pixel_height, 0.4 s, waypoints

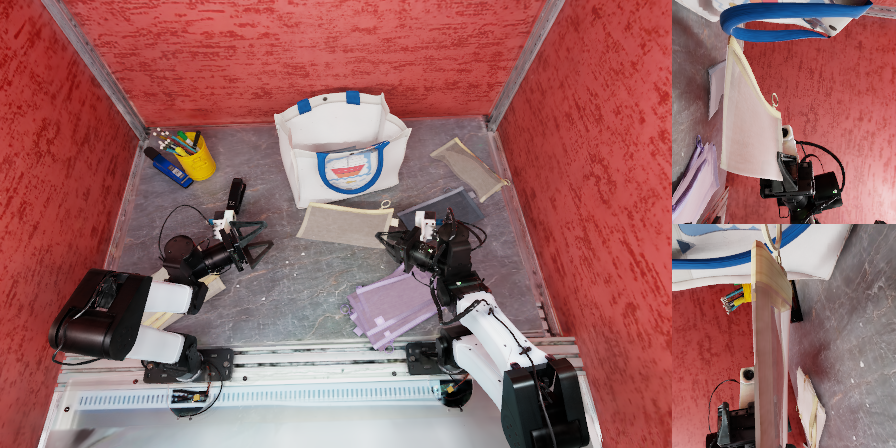R 100 771 372, -78 29 55, 19 95 -23, 2. L -172 771 375, 87 4 48, -2 -99 11, 79. Camera 934, -1 88 47, 100 1 0

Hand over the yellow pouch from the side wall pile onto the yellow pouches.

R378229200516499511498 L283219192508498493501
